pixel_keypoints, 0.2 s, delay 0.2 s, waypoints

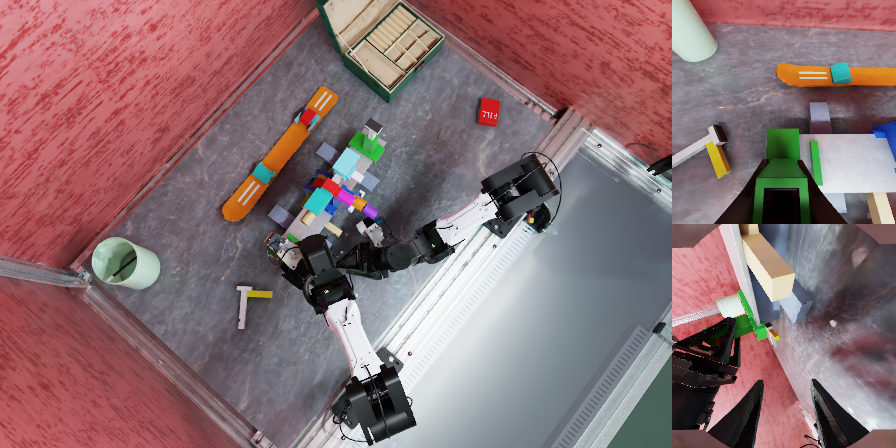R 25 104 1264, -89 23 40, 46 34 82, 47. L -118 70 1235, -58 -28 77, 59 -79 16, 26. Camera 1323, 0 -20 -98

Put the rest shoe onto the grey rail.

R556549500503557497517570502 L481562502457532500451542503
